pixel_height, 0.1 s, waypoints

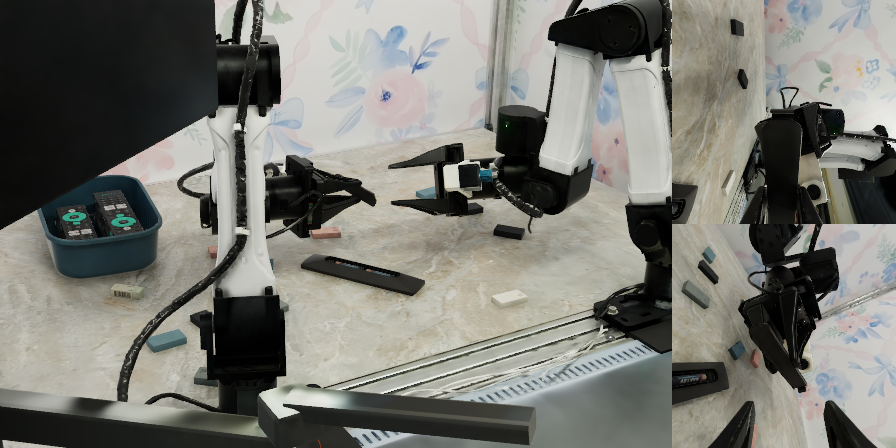R 97 511 1310, -98 2 -18, -9 -91 41, 47. L 28 516 1293, 89 8 44, 5 -100 7, 16. Camera 639, 1 40 92, 100 -1 0

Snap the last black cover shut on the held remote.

R405189127472523492505 L350197113485493515494
